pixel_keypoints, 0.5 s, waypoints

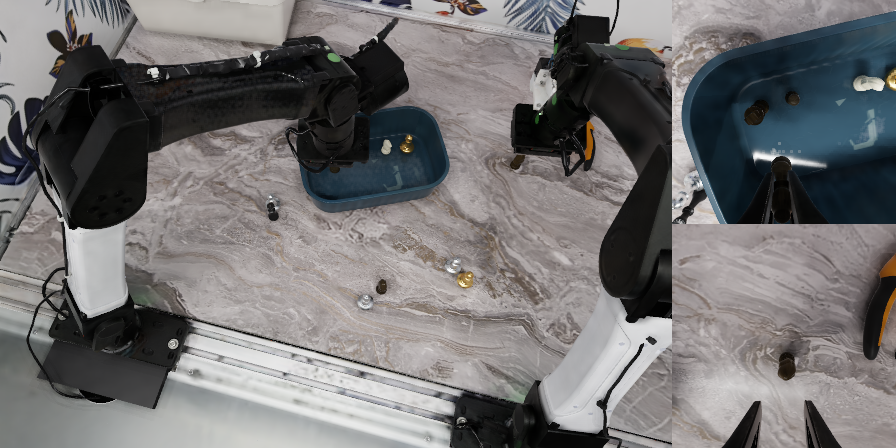R 314 -123 759, 3 20 98, 99 10 -6, 31. L -2 -105 744, 2 19 98, 100 3 -2, 12. Camera 722, -1 -40 -92

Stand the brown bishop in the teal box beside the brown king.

R723344507673386507707391506 L498359514504401512492401511
